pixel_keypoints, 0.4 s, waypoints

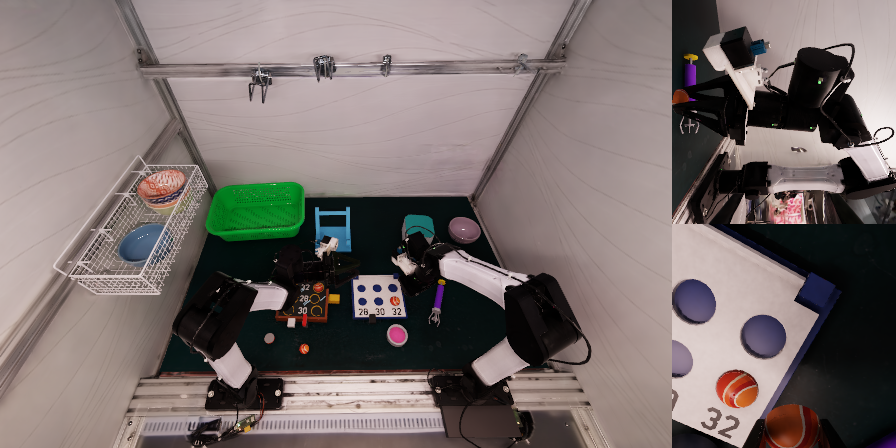R 235 210 877, -9 52 85, 88 -36 31, 31. L 53 125 766, 100 -8 5, -1 -65 -76, 45. Camera 874, -1 -65 -76

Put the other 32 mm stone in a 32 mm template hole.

R575569522558589527567581523 L477571500519556496518576504
